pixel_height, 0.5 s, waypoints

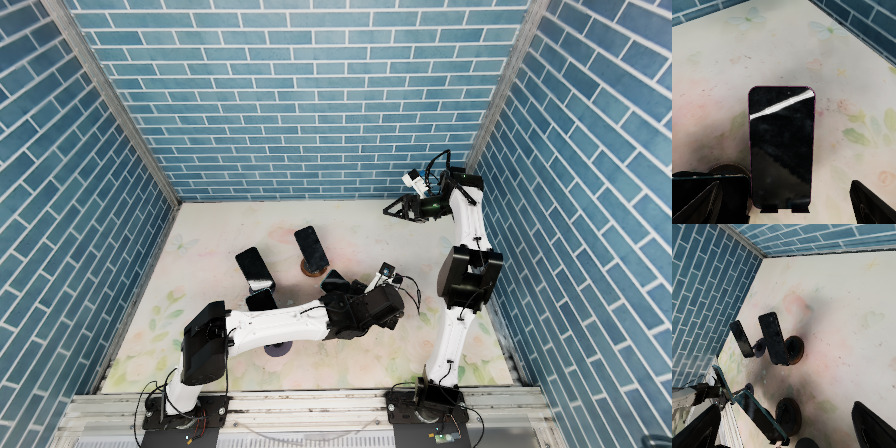R 167 643 585, -85 47 23, 52 71 49, 93. L 115 734 363, 39 65 65, 85 1 -53, 92. Camera 884, 0 76 65, 100 1 0

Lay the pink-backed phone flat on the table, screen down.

R394213240500500500500 L386286132501503500501
